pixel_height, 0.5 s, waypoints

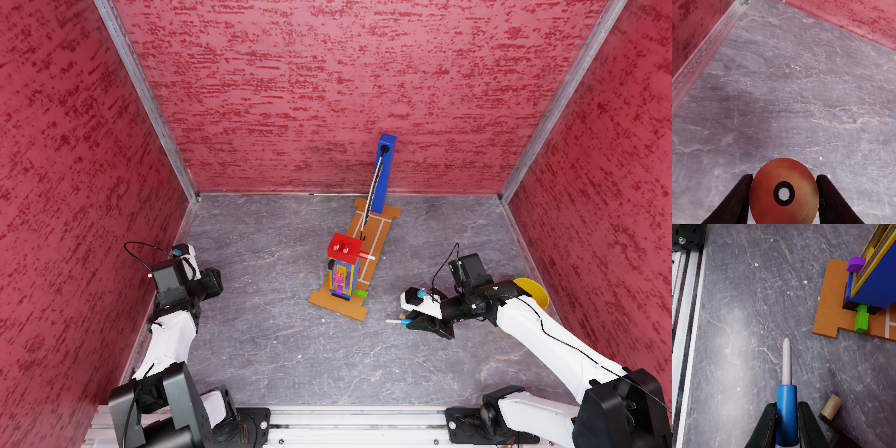R 193 764 327, -69 72 6, 10 2 99, 13. L -334 773 454, -3 63 78, 94 -25 24, 44. Camera 893, 1 77 64, 100 -1 0

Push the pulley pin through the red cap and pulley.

R383260280480533523487 L258274214460490434456
